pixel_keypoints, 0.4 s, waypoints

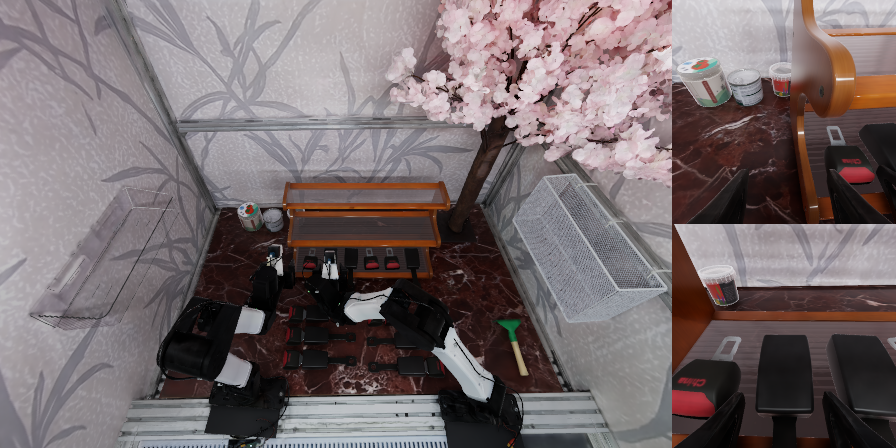R -20 149 996, 0 -51 86, 100 -1 0, 66. L -175 126 943, 8 -50 86, 100 6 -6, 61. Camera 905, -1 -63 -77

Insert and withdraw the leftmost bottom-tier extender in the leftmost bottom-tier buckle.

R494601501491564500498564500
